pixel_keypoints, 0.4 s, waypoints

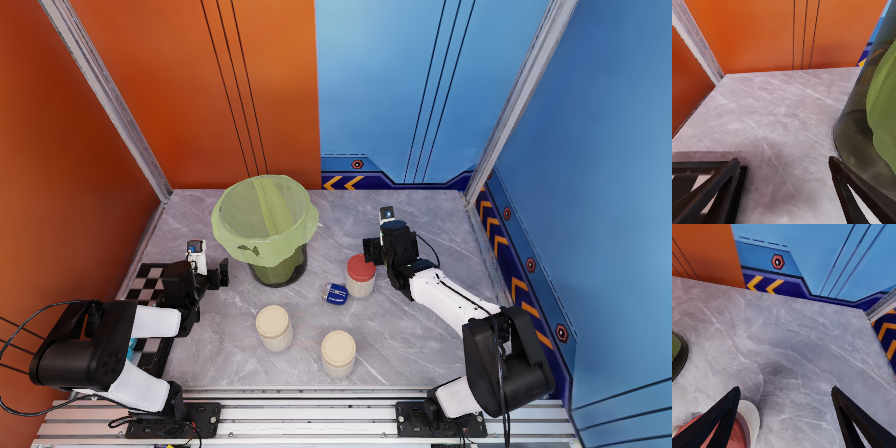R 141 45 884, -1 -29 96, 99 -15 -3, 94. L -369 109 921, -4 -46 89, 100 3 6, 94. Camera 868, 0 -64 -77

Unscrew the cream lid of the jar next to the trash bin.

R528566418496579416532544448
